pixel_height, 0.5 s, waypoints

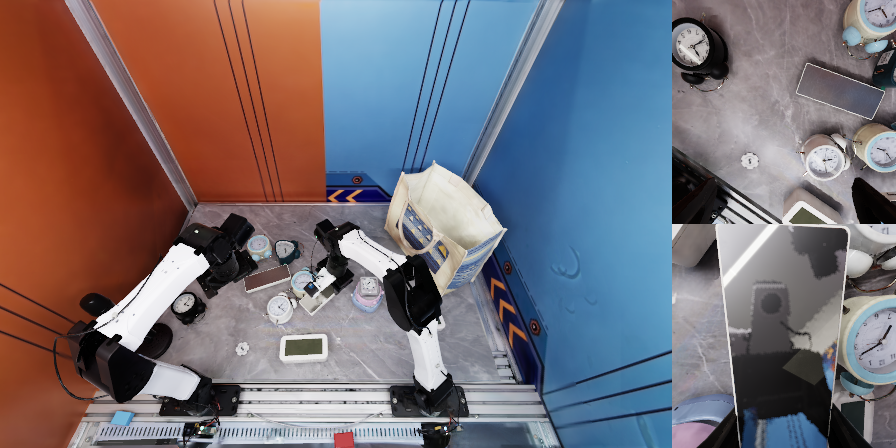R -18 812 428, -19 98 -9, -71 -7 71, 58. L -289 690 380, -16 97 20, 77 0 64, 94. Camera 901, 0 76 65, 100 0 0

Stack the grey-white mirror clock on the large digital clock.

R317323122502578501460 L232280210500500500501
